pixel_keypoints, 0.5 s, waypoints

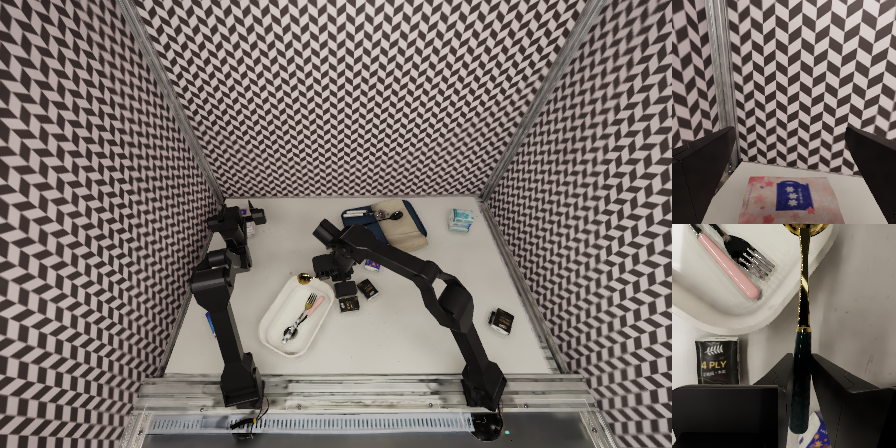R 0 157 870, -19 49 85, -19 -87 46, 10. L -352 -68 983, -22 -80 56, 98 -17 13, 79. Camera 878, -1 -63 -78

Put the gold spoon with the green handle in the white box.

R473585444468610451464602440 L403512500417468501386475499
